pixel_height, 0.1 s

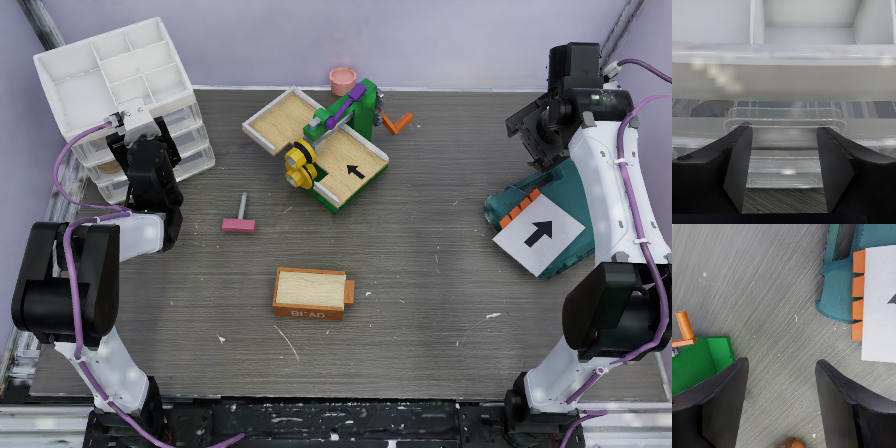R 320 743 569, 19 82 53, 56 35 -75, 50. L -353 819 637, -44 10 89, 89 -1 45, 48. Camera 980, 0 87 49, 100 0 0

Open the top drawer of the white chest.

R527145237500500500500 L143140158499500500501
